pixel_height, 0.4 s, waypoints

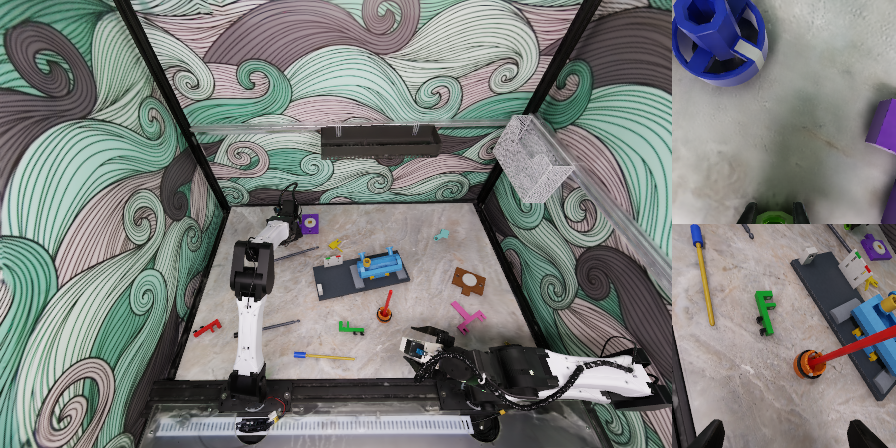R 177 729 205, -61 61 50, 32 -39 86, 69. L -220 890 671, -21 86 46, 90 -1 44, 21. Camera 905, -2 77 64, 100 2 0

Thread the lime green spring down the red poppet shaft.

R412344176500500500501 L288237015500500500495
